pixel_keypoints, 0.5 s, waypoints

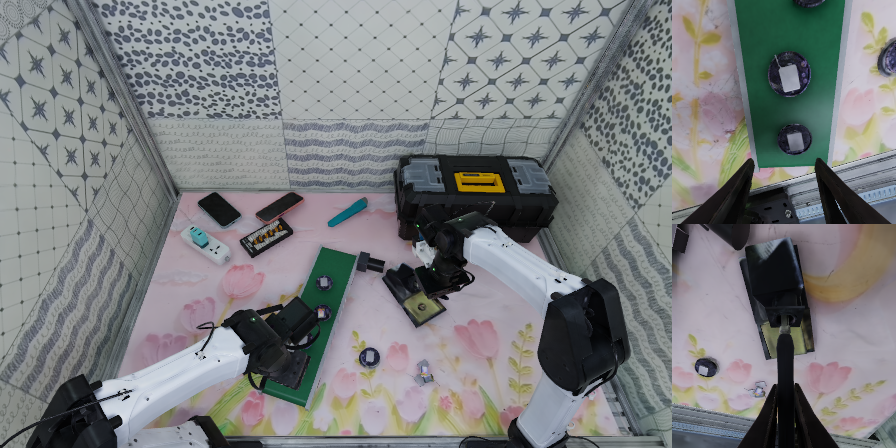R 223 159 869, -2 59 80, 95 -24 20, 14. L -108 302 789, 5 51 86, 94 27 -22, 60. Camera 887, 0 -64 -77

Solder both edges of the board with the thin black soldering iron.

R606562517590601518597597515 L437698500465725501432707499
